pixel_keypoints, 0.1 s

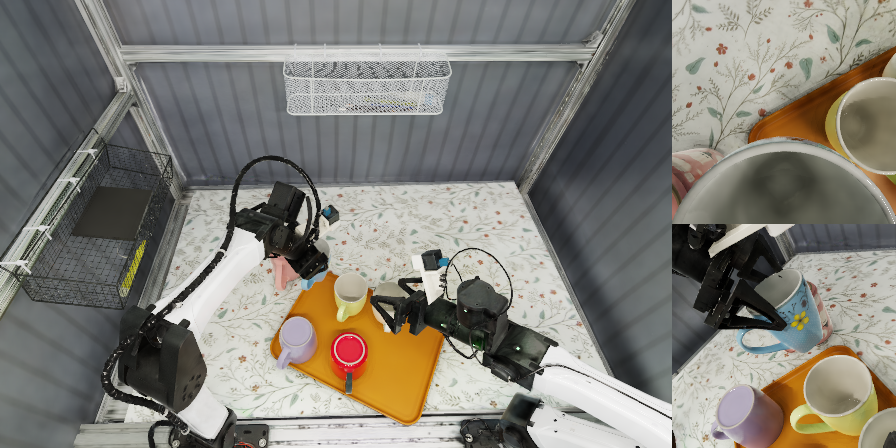R 110 136 716, -76 -27 59, 65 -20 74, 97. L -53 72 832, 39 28 88, 60 65 -47, 80. Camera 882, -1 -63 -78

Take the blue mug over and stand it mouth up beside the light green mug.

R611639498537617493569584499 L449538501482573510469548489
